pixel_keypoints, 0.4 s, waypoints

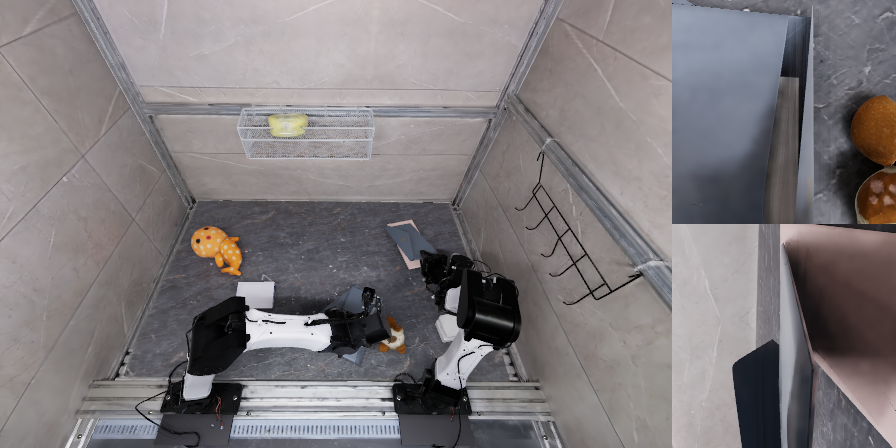R 301 108 984, -25 -48 84, 7 86 51, 16. L 86 295 832, 30 14 94, 92 21 -32, 50. Camera 894, 1 -65 -76

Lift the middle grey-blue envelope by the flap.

R606578502587534500585562514 L523662548541656543522646539
